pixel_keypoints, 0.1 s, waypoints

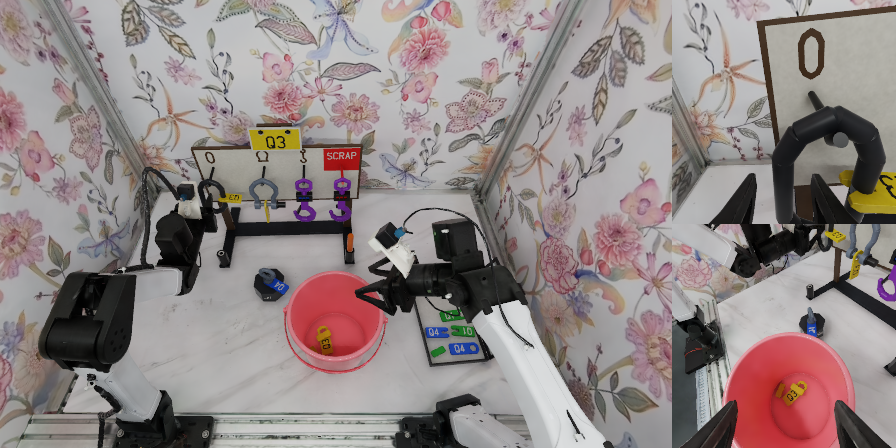R 64 110 669, -83 11 54, 42 -52 75, 69. L -349 -67 903, -3 -77 64, 100 4 9, 42. Camera 880, 1 -64 -77

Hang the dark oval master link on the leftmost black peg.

R594584499523610497542563503 L356514507380462508353460508
